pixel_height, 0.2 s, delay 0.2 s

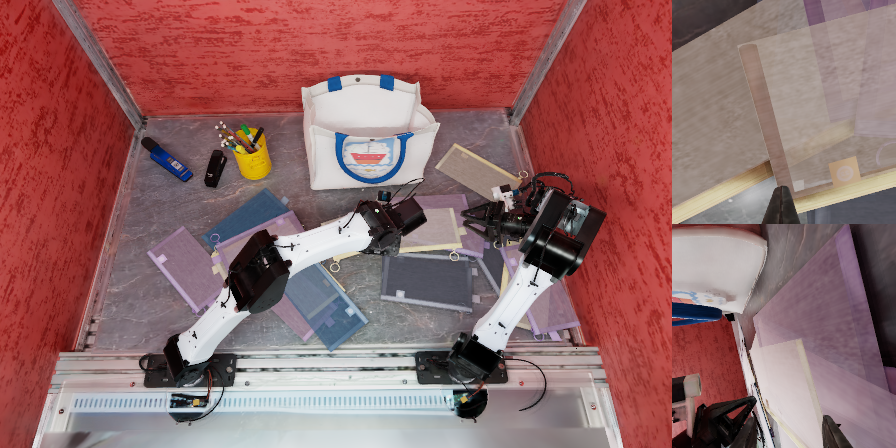R 330 932 504, -84 41 36, 36 91 -19, 39. L 94 933 437, 5 94 34, 99 1 -16, 0. Camera 982, -1 88 47, 100 1 0

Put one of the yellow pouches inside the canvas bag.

R467216058504501499501 L377244036500500499500
